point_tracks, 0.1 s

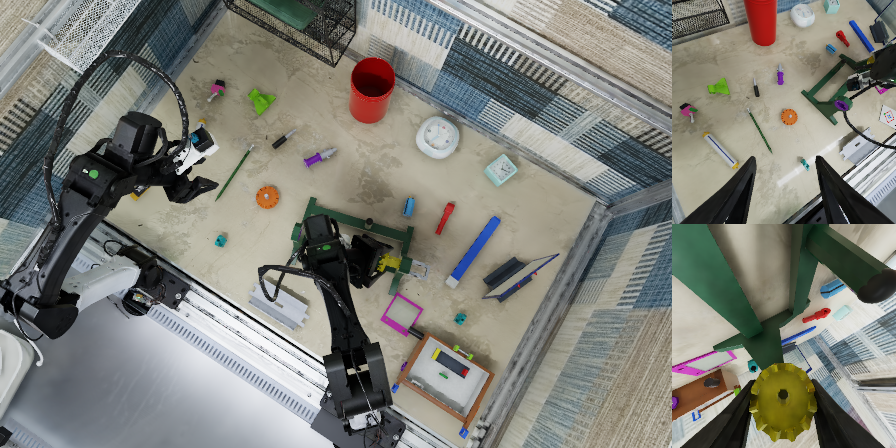R 109 80 1089, 75 -2 66, 28 -90 -34, 57. L -268 -104 982, 57 -5 82, 47 84 -27, 61. Camera 1189, 0 -18 -98
0: (344.7, 262.8, 1.009)
1: (378.6, 273.8, 1.101)
2: (389.1, 244.2, 1.076)
10: (153.4, 170.7, 0.883)
11: (213.0, 189.2, 0.970)
12: (197.5, 157.2, 0.993)

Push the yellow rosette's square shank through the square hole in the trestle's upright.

0: (345.4, 263.5, 1.008)
1: (382.9, 266.7, 1.091)
2: (387.6, 253.2, 1.079)
10: (153.3, 170.7, 0.883)
11: (212.9, 189.0, 0.970)
12: (197.7, 157.5, 0.992)
